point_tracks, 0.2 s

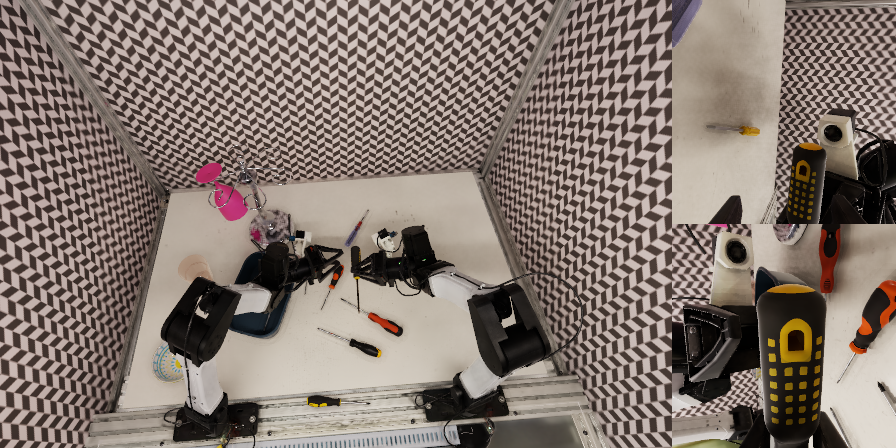R 57 128 951, -91 13 39, 40 48 78, 22. L 3 95 983, 90 -24 36, 15 -61 -78, 52. Camera 993, -3 -55 -84
0: (401.4, 268.1, 0.904)
1: (354.5, 268.7, 0.934)
2: (360.2, 274.7, 0.967)
10: (296.1, 270.7, 0.940)
11: (339.0, 251.3, 0.955)
12: (335.1, 265.1, 1.011)

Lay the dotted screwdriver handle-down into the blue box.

0: (401.4, 268.1, 0.904)
1: (356.0, 270.3, 0.943)
2: (358.7, 273.2, 0.959)
10: (297.5, 269.7, 0.935)
11: (340.2, 249.0, 0.946)
12: (336.9, 262.4, 1.004)
